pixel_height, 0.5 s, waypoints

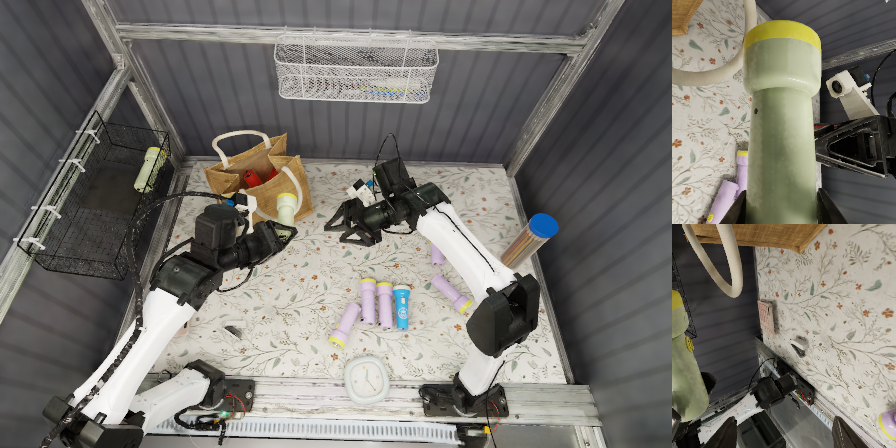R 5 712 416, -81 58 -3, 58 81 -4, 55. L -105 672 384, 64 51 57, 61 -79 1, 38. Camera 968, 0 85 53, 100 0 0

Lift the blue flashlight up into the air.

R394281139502502431494 L204205353512498570462
